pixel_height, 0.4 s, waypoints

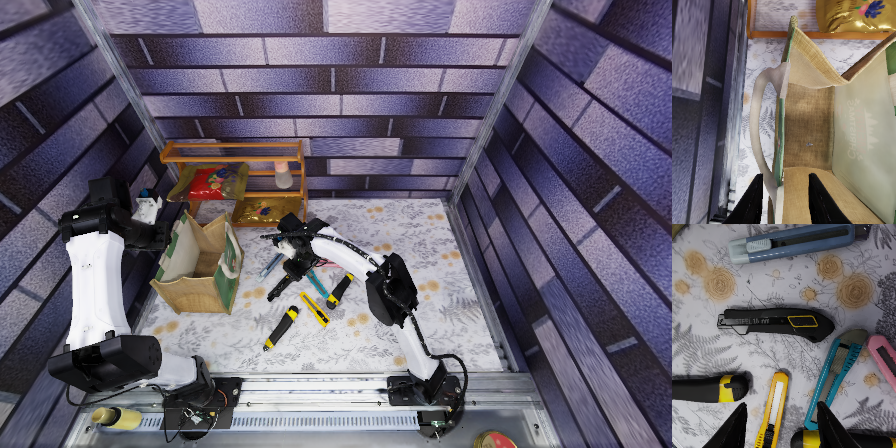R -122 773 445, -28 96 5, 60 13 79, 50. L -461 580 433, -11 87 48, 99 8 9, 32. Camera 880, 0 76 64, 100 0 0

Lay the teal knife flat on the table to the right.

R312275076494520479501 L162240300500500500501
